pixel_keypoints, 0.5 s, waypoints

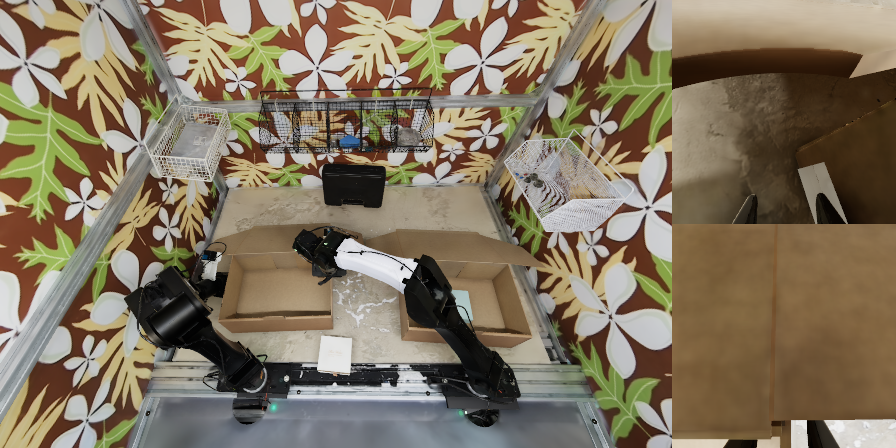R -18 149 896, 3 31 95, 100 -3 -2, 31. L -358 179 938, 40 -20 90, 92 3 -40, 38. Camera 878, -4 -59 -80

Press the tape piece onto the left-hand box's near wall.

R494557498492565499498565499 L367600500404579498389576502
